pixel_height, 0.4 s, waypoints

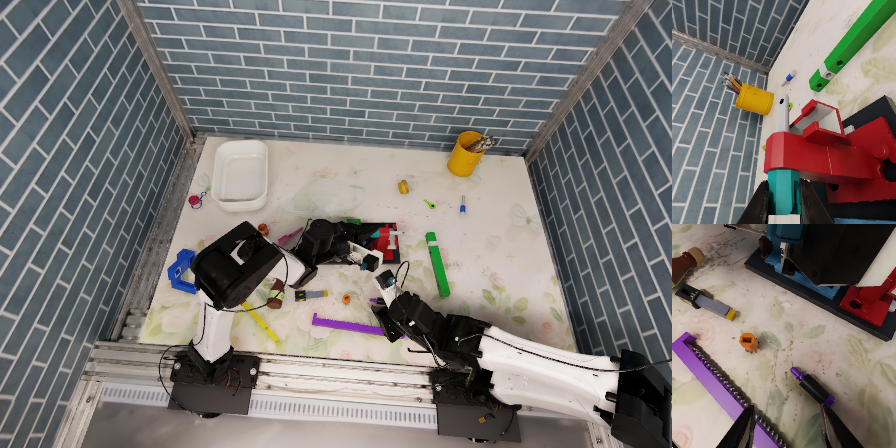R 132 812 257, -40 72 57, 83 1 56, 45. L 114 815 450, 86 23 46, 1 88 -47, 22. Camera 911, 2 86 51, 100 -2 0

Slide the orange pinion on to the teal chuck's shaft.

R366307084506507504499 L372234097499500500489
